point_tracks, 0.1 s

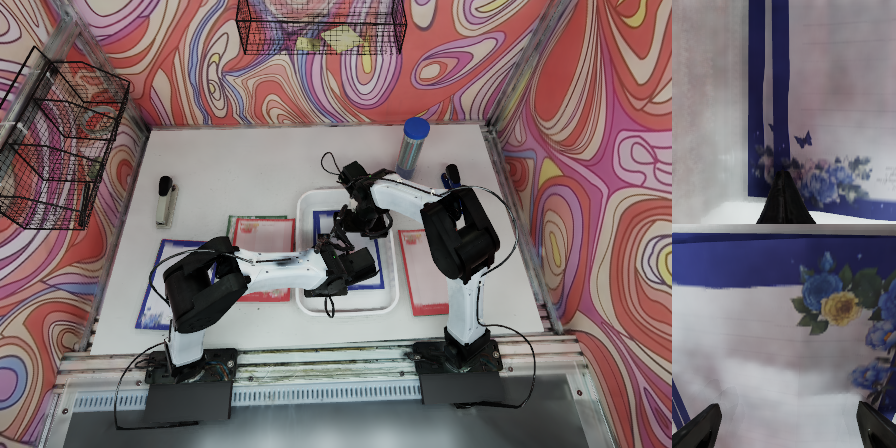R 51 33 982, -18 49 86, 98 1 20, 91. L -34 152 921, -12 20 97, 99 -2 12, 0. Camera 900, 1 -49 -87
0: (365.8, 213.7, 0.879)
1: (334.9, 236.2, 0.970)
2: (374.3, 236.2, 0.993)
10: (327.1, 281.4, 0.804)
11: (326.7, 283.5, 0.922)
12: (318.9, 283.8, 0.920)

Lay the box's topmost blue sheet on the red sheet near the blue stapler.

0: (366.1, 215.9, 0.887)
1: (334.2, 238.5, 0.975)
2: (373.3, 238.8, 1.001)
10: (331.9, 282.9, 0.813)
11: (331.0, 285.0, 0.930)
12: (323.2, 285.3, 0.928)
